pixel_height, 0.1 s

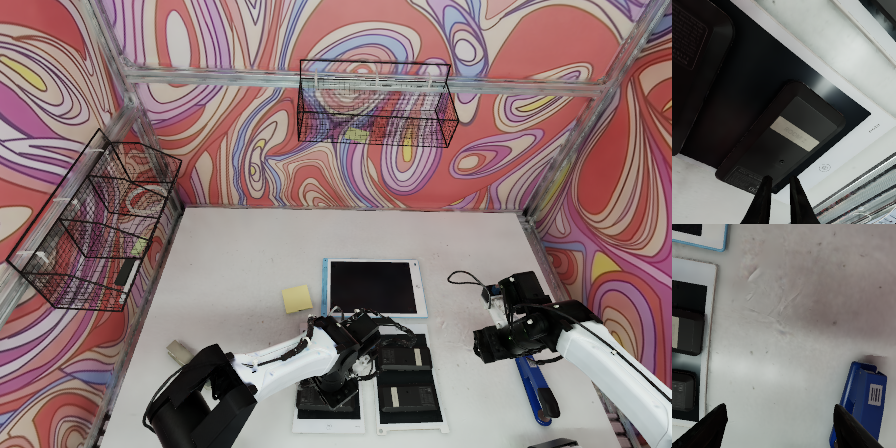R 368 778 337, -4 97 23, 98 -1 19, 75. L 8 839 257, -3 100 -3, 59 0 -81, 11. Camera 894, 2 75 66, 100 -3 0

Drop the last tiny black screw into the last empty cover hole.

R494347116500500500501 L328393058501500498499
